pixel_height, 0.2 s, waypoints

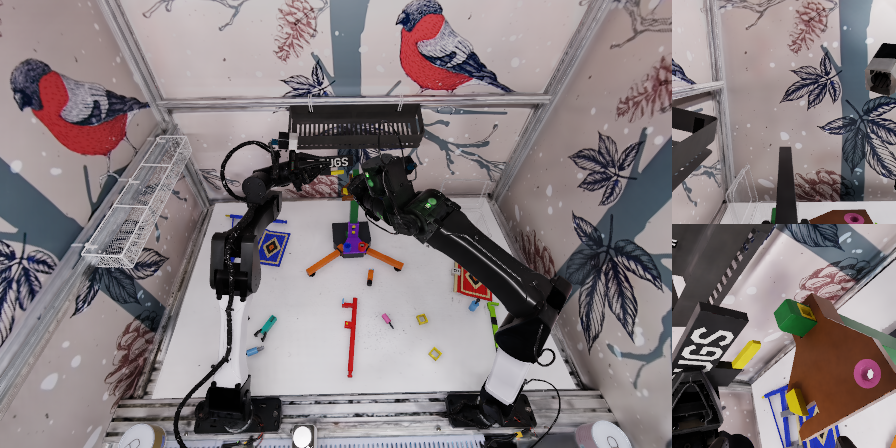R 54 499 539, -28 46 84, 60 77 -22, 45. L -32 495 629, 96 -26 5, 7 5 -100, 8. Camera 876, -1 76 65, 100 1 0

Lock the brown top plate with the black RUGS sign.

R361187380500500501501 L328164371495501501493
